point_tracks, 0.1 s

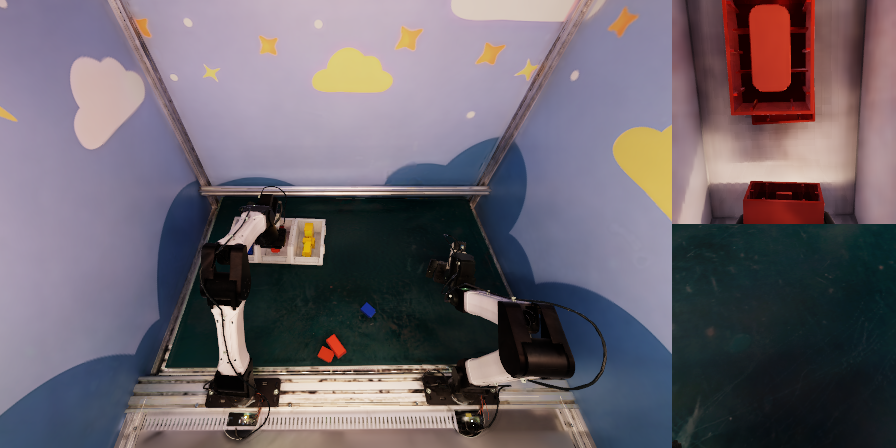R 393 151 964, 20 -21 96, 97 21 -15, 97. L -226 81 1022, 1 45 89, 100 5 -3, 31. Camera 908, 0 -63 -78
0: (454.3, 280.4, 0.849)
1: (430.1, 262.8, 0.973)
2: (464.0, 270.6, 0.955)
10: (268.4, 232.3, 0.915)
11: (282.5, 246.0, 1.021)
12: (269.0, 245.3, 1.023)

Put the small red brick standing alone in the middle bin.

0: (454.3, 280.4, 0.849)
1: (430.1, 262.7, 0.972)
2: (463.9, 270.6, 0.955)
10: (268.7, 233.2, 0.927)
11: (278.8, 245.6, 1.036)
12: (273.6, 245.4, 1.036)
